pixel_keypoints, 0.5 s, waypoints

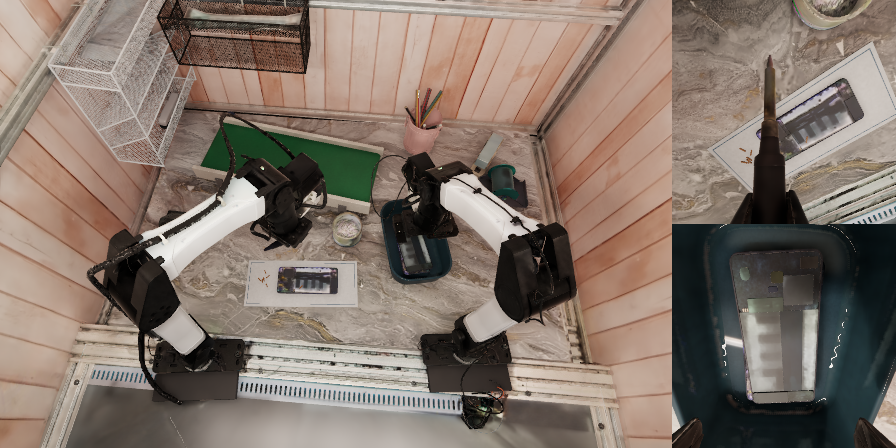R 203 33 936, 0 47 88, 99 -12 6, 93. L -103 31 863, 3 41 91, 82 51 -26, 19. Camera 942, 0 -46 -89

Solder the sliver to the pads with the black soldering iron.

R594483500559525500607516500 L341523467370550480361544472
